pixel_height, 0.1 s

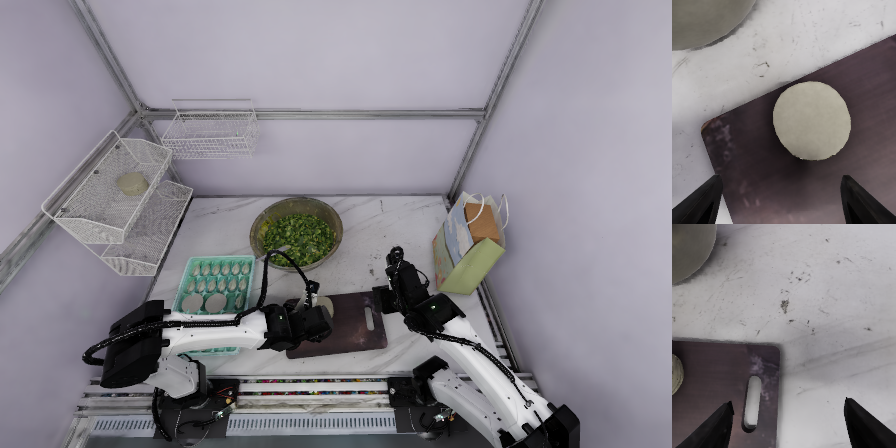R 154 736 359, -12 78 61, 98 0 19, 79. L -82 802 312, 12 82 56, 95 8 -32, 80. Camera 876, 0 77 64, 100 0 0

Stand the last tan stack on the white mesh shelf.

R390291140500500500501 L315313085506500489501
